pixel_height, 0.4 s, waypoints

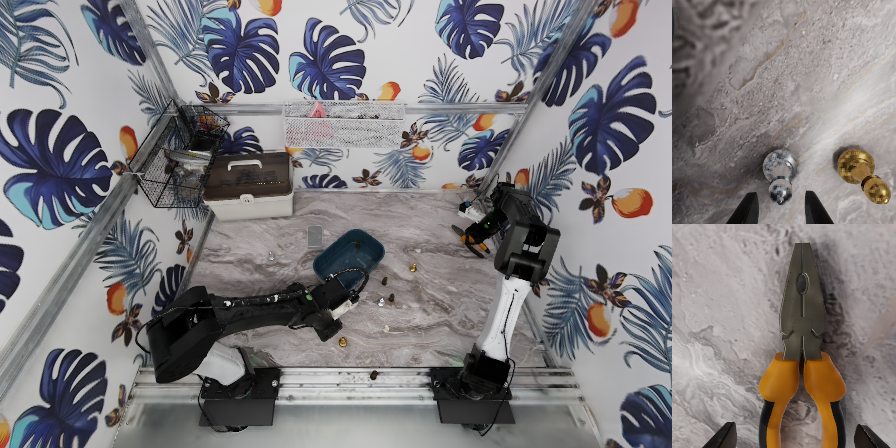R 504 831 607, -9 99 13, 84 0 54, 66. L -20 827 291, 25 96 15, 55 -1 -84, 29. Camera 875, 0 78 63, 100 1 0

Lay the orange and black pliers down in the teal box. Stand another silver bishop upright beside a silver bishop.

R472241020501499499501 L333324037502500498501
